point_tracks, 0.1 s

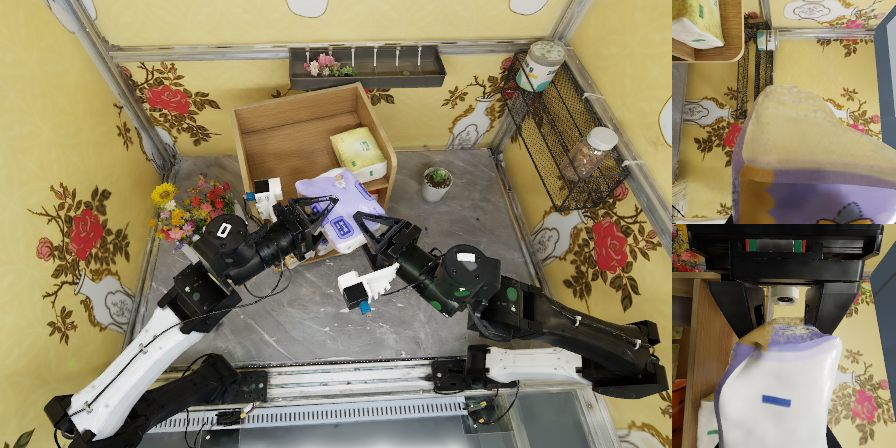R 42 1 586, -72 -58 37, -2 -52 -86, 34. L -9 -26 601, 80 -51 31, 1 -51 -86, 33. Camera 977, 0 -51 -86
0: (420.7, 271.1, 0.542)
1: (360.8, 233.1, 0.609)
2: (362.2, 216.1, 0.562)
10: (269.3, 246.1, 0.563)
11: (330.6, 199.7, 0.578)
12: (330.7, 217.0, 0.624)

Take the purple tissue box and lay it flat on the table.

0: (420.7, 271.1, 0.542)
1: (360.6, 235.1, 0.615)
2: (362.4, 213.7, 0.556)
10: (269.8, 246.0, 0.563)
11: (331.4, 201.1, 0.582)
12: (331.1, 216.6, 0.622)
